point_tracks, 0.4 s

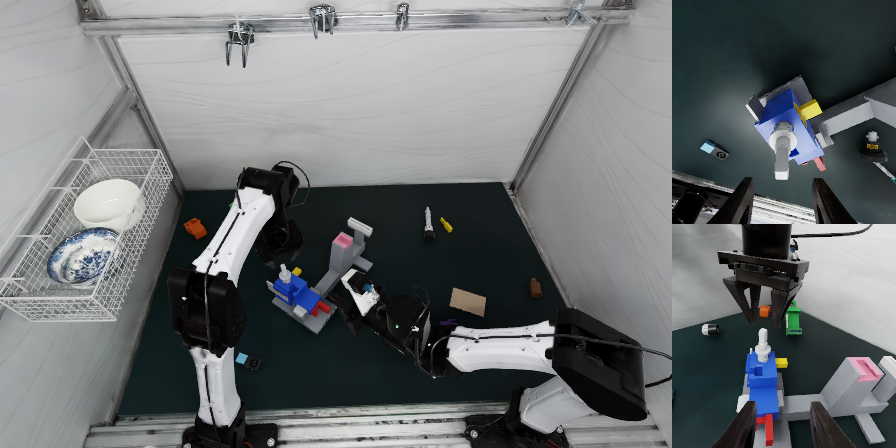R 9 144 772, -72 -42 56, 67 -63 39, 38. L -129 85 833, 1 65 76, 90 -33 27, 45. Camera 875, -1 -64 -77
0: (383.2, 320.9, 0.705)
1: (331.1, 299.1, 0.760)
2: (348.7, 280.6, 0.783)
10: (274.5, 227.3, 0.742)
11: (294.6, 255.0, 0.842)
12: (268.8, 264.8, 0.824)

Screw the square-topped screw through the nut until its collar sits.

0: (383.0, 321.3, 0.706)
1: (331.0, 299.5, 0.762)
2: (349.0, 280.8, 0.785)
10: (274.6, 229.4, 0.745)
11: (294.8, 256.6, 0.845)
12: (269.1, 266.5, 0.827)
